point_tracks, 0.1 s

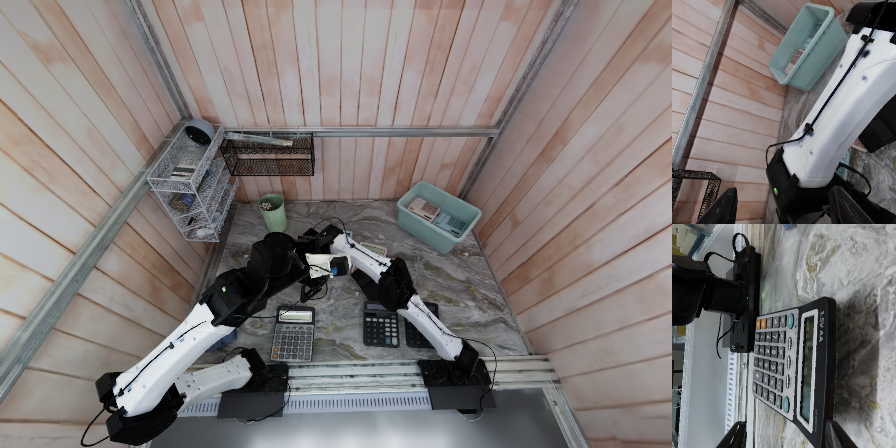R -105 240 827, -49 87 3, -4 -5 100, 45. L -17 64 609, 65 -27 71, 19 96 20, 54. Camera 893, 0 -63 -78
0: (322.0, 264.8, 0.823)
1: (303.4, 299.6, 0.794)
2: (305.2, 293.0, 0.859)
10: (291.3, 269.8, 0.523)
11: (332.0, 264.1, 0.616)
12: (326.2, 235.5, 0.601)

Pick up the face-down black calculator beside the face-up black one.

0: (332.4, 260.3, 0.811)
1: (313.6, 295.1, 0.784)
2: (316.0, 289.3, 0.849)
10: (293.0, 269.4, 0.529)
11: (333.0, 265.6, 0.622)
12: (327.3, 236.9, 0.611)
